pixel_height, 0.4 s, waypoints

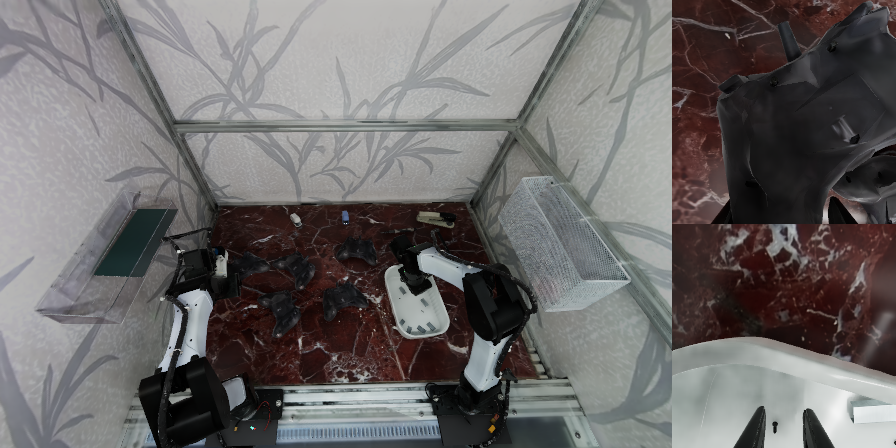R 281 885 425, 28 95 12, 43 -1 -90, 21. L -322 785 375, 0 87 48, 99 -7 12, 51. Camera 912, 0 79 62, 100 0 0

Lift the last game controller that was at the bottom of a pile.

R413284025502501505501 L228287072509477508460
